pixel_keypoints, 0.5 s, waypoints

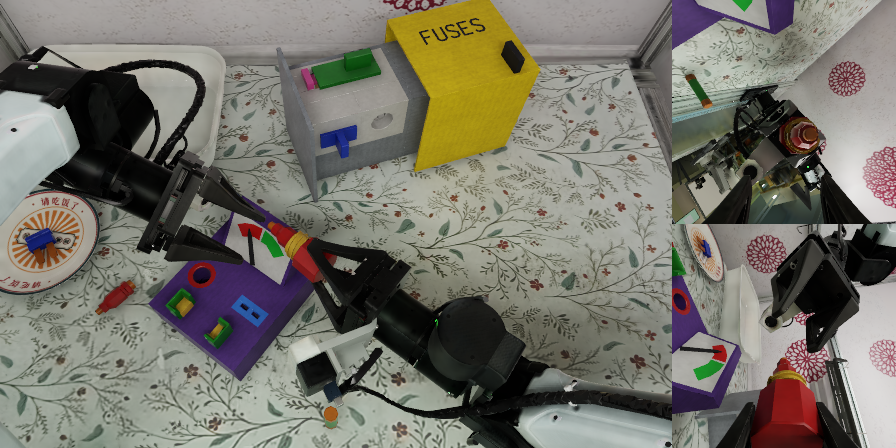R -18 43 561, -79 -54 29, 11 -58 -81, 38. L -101 11 552, 86 43 26, 48 -86 -16, 46. Camera 708, 0 -49 -87

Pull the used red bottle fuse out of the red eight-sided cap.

R569669488472581456474566511 L298440500421472499391558501
